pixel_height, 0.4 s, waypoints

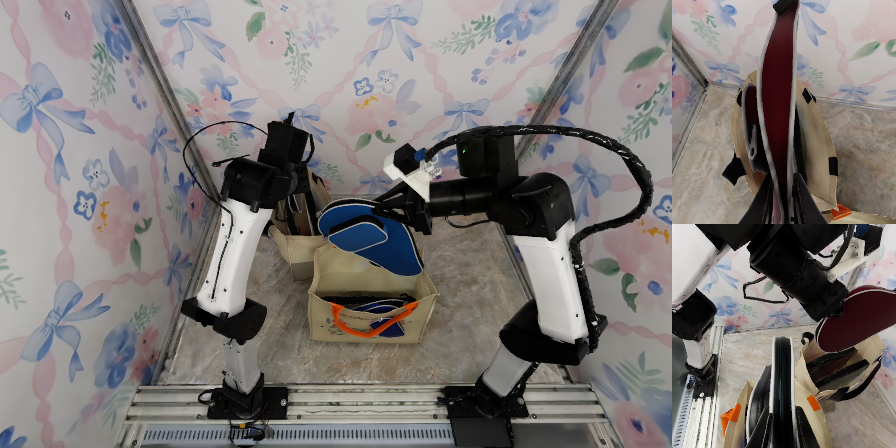R 79 396 358, -89 41 22, 21 -6 98, 16. L -114 468 516, -7 63 77, 99 -6 14, 15. Camera 900, 0 78 63, 100 0 0

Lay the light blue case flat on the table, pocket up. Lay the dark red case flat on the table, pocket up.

R381196518498505508484 L281173450508499504485
